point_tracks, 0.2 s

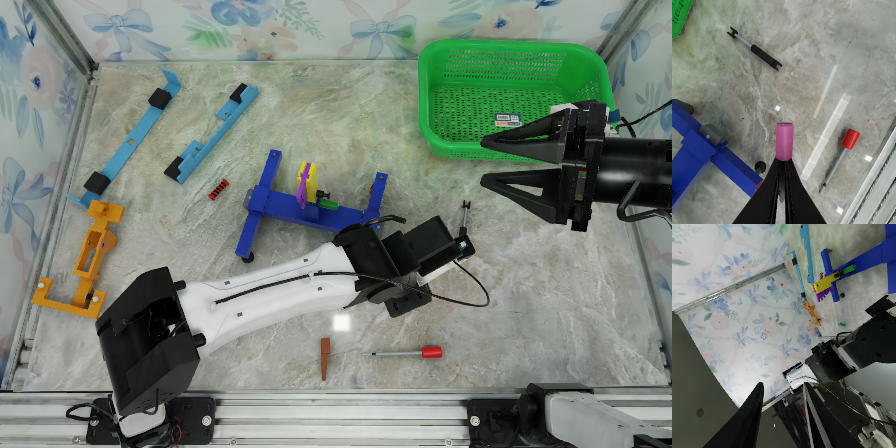R 158 -61 462, -89 -13 44, 18 78 60, 42. L 117 92 761, 33 17 93, 38 88 -29, 7. Camera 844, -1 -39 -92
0: (638.0, 172.3, 0.409)
1: (496.4, 134.3, 0.443)
2: (495.0, 187.7, 0.480)
10: (392.0, 275.9, 0.649)
11: (411.6, 288.2, 0.757)
12: (404.6, 273.1, 0.764)

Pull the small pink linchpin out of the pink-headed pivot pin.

0: (637.9, 172.3, 0.409)
1: (496.4, 134.5, 0.443)
2: (495.0, 187.6, 0.480)
10: (373.8, 271.1, 0.602)
11: (404.9, 277.5, 0.707)
12: (400.3, 265.1, 0.712)
